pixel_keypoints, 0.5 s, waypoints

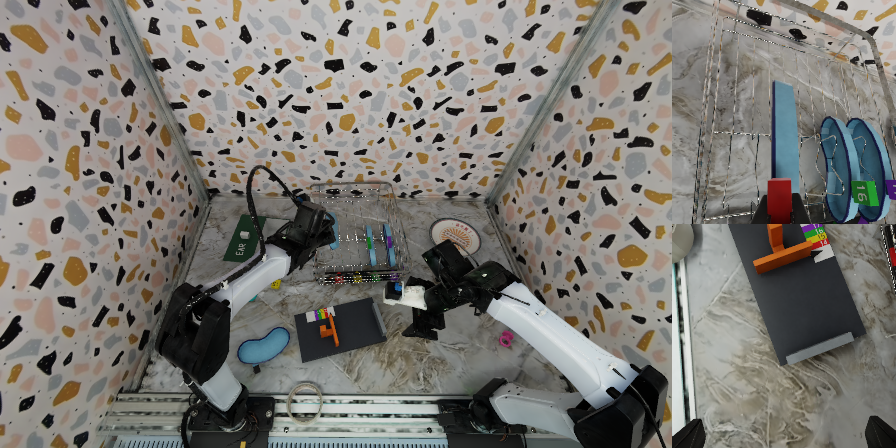R 170 221 717, -50 52 69, 10 -76 64, 90. L -36 17 863, 26 -18 95, 90 -30 -30, 10. Camera 870, 2 -64 -77

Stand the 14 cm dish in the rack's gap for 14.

R606609500570669500568604500 L481531523493518528487520521
